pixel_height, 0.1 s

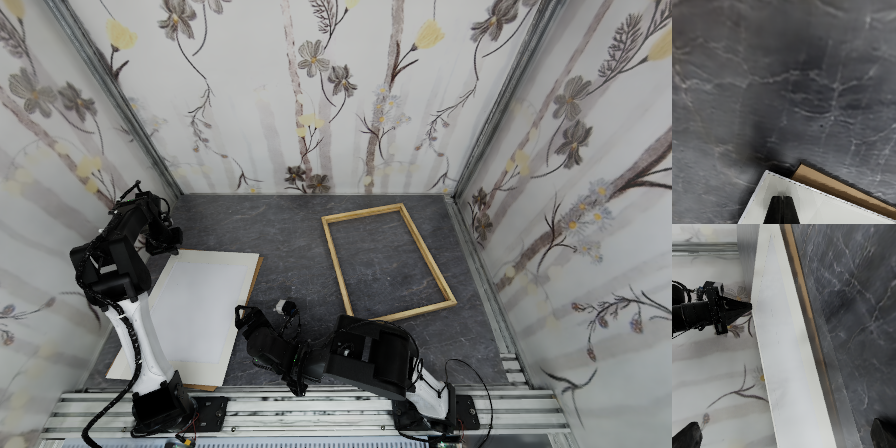R -243 751 271, -68 33 65, 24 95 -22, 93. L -550 782 517, -3 99 10, 93 0 36, 0. Camera 803, 0 77 64, 100 -1 0

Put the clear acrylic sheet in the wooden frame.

R244317048501499501500 L176253016497500499500
